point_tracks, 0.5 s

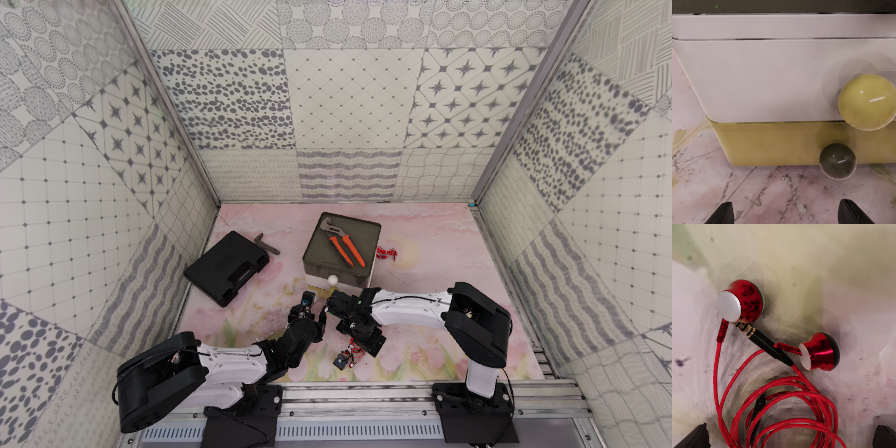R 70 353 821, -2 66 75, -80 -46 38, 86. L -65 254 826, 26 -41 88, 96 22 -19, 56. Camera 878, 0 -64 -77
0: (363.0, 325.5, 0.731)
1: (374.1, 351.3, 0.801)
2: (344.9, 329.5, 0.841)
10: (300.1, 337.3, 0.721)
11: (326.8, 310.4, 0.819)
12: (303.3, 303.6, 0.834)

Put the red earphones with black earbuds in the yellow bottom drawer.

0: (363.8, 326.6, 0.734)
1: (375.2, 352.3, 0.804)
2: (345.8, 330.5, 0.845)
10: (300.1, 337.3, 0.721)
11: (326.7, 310.4, 0.819)
12: (303.4, 303.6, 0.833)
